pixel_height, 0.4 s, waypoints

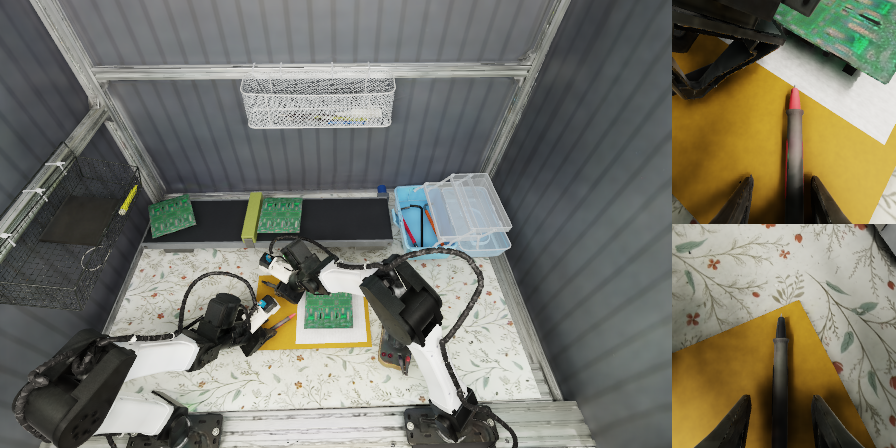R -162 861 469, -57 78 26, 40 -1 92, 41. L -193 874 353, 52 73 44, 62 3 -78, 38. Camera 891, -1 78 63, 100 1 0

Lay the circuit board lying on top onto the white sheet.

R285289021499501498501 L270328021499503496499
